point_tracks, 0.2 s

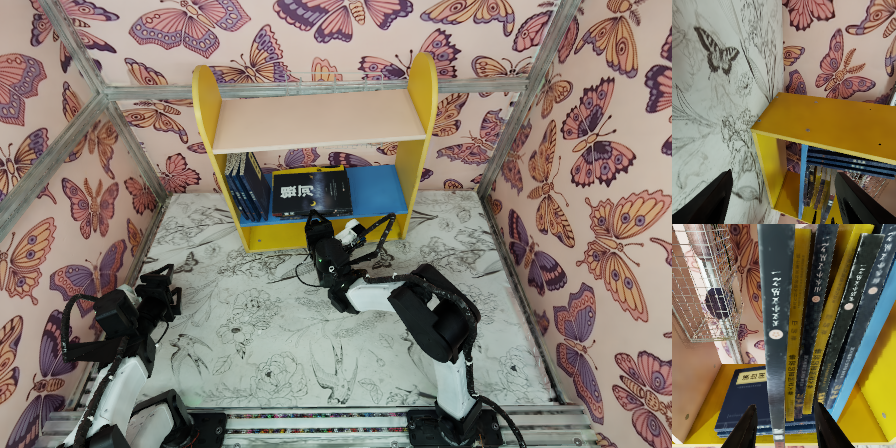R -57 -14 883, -25 -75 62, 3 63 78, 40. L -402 138 840, 8 -53 84, 1 -85 -53, 76. Camera 882, -1 -64 -77
0: (324.6, 256.0, 0.810)
1: (313.2, 211.1, 0.860)
2: (315.0, 225.9, 0.907)
10: (146.7, 316.7, 0.739)
11: (168.3, 264.6, 0.815)
12: (177.9, 294.0, 0.866)

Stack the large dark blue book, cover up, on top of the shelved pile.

0: (324.8, 257.3, 0.801)
1: (313.7, 211.5, 0.850)
2: (315.3, 226.5, 0.898)
10: (146.7, 316.6, 0.739)
11: (168.4, 264.5, 0.815)
12: (177.9, 293.9, 0.865)
